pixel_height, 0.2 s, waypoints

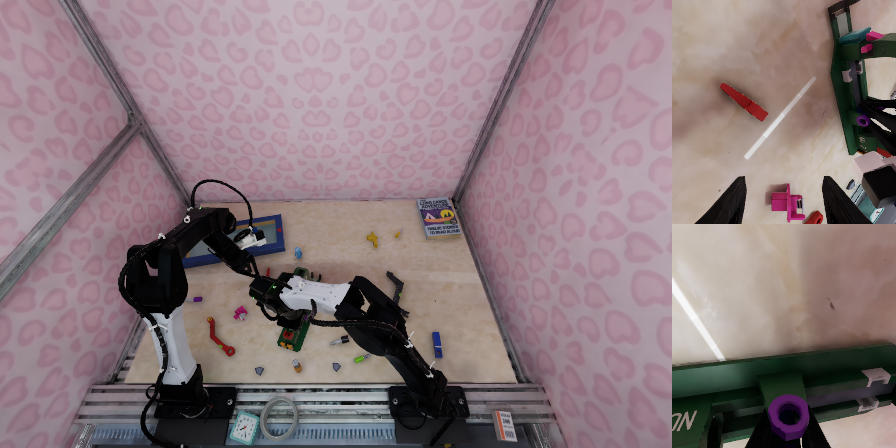R -132 860 345, 7 98 19, 28 -20 94, 19. L -289 797 465, 48 85 -21, 65 -50 -58, 56. Camera 884, -1 77 64, 100 2 0

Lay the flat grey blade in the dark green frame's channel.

R301309032510501498499 L252272088500500500499
